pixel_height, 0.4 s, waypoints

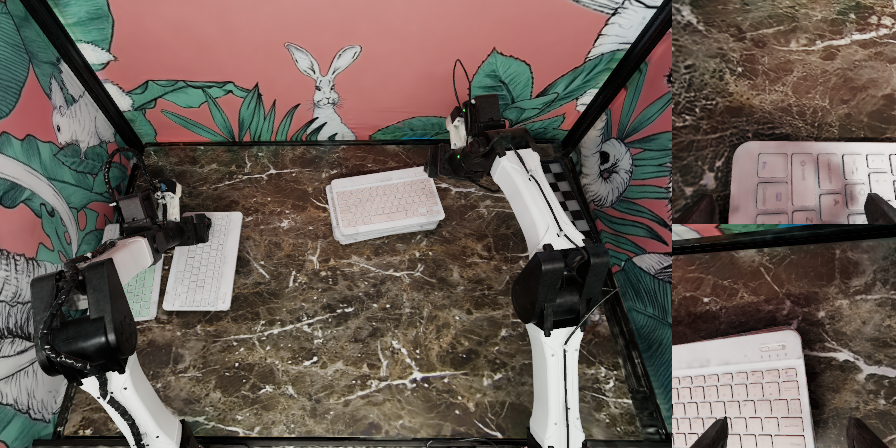R 223 742 540, -24 87 44, 97 25 4, 67. L -363 844 460, 11 76 64, 99 -14 -1, 88. Camera 865, -1 88 48, 100 2 0

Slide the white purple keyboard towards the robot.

R441169123500500500499 L206232003493508496501
